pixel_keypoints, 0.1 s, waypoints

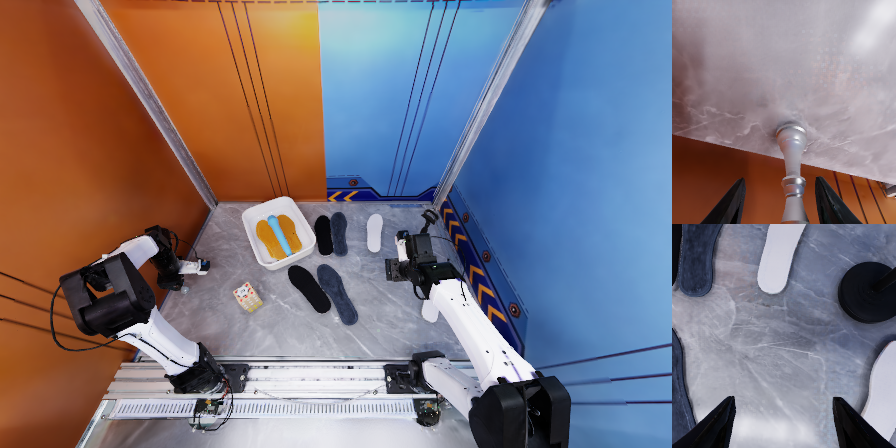R 209 144 713, -5 12 99, 100 -8 6, 68. L -583 213 781, -25 68 69, 37 73 -58, 52. Camera 788, -1 -65 -76

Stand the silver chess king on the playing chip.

R576568501548566500576562501 L335564507344602508345580502
